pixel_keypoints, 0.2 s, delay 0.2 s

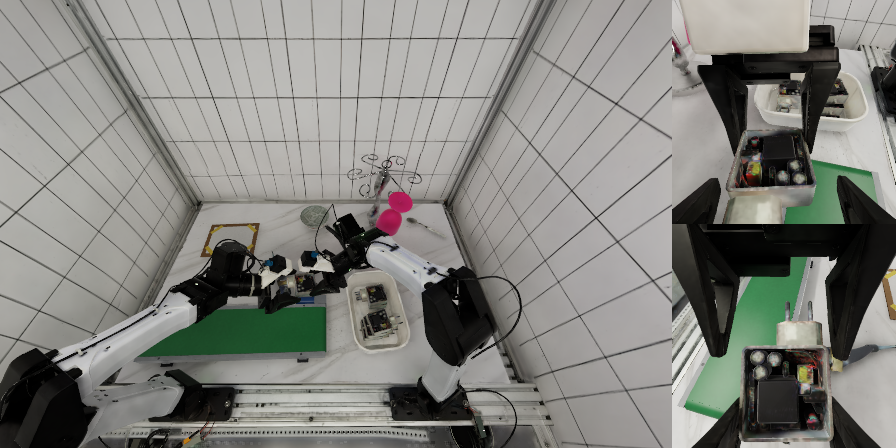R -67 166 693, -78 55 31, -25 -72 64, 59. L -117 168 668, 86 15 49, 23 74 -63, 81. Camera 800, 0 -65 -76

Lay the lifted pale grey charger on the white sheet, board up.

R510556498479602506475573492 L417591517464615525458570515
